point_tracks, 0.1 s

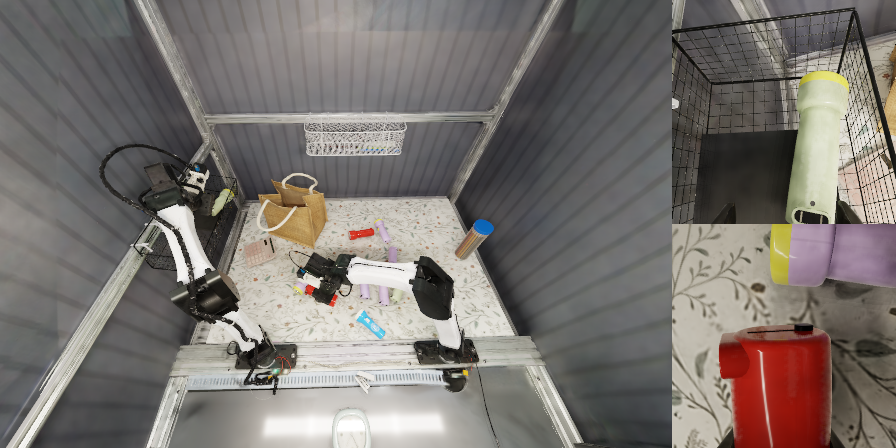R -57 265 823, -32 58 75, 41 -63 67, 35. L -448 -80 752, -16 -14 98, 96 23 19, 48. Camera 875, -1 -63 -77
0: (330.5, 282.8, 0.734)
1: (317.3, 301.6, 0.805)
2: (324.0, 289.1, 0.842)
10: (186.5, 201.8, 0.635)
11: (214.9, 202.9, 0.758)
12: (193.4, 197.9, 0.746)

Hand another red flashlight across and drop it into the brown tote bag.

0: (330.5, 260.5, 0.731)
1: (310.7, 280.7, 0.786)
2: (313.2, 272.0, 0.816)
10: (189.5, 200.9, 0.601)
11: (226.0, 199.8, 0.717)
12: (206.0, 197.4, 0.720)
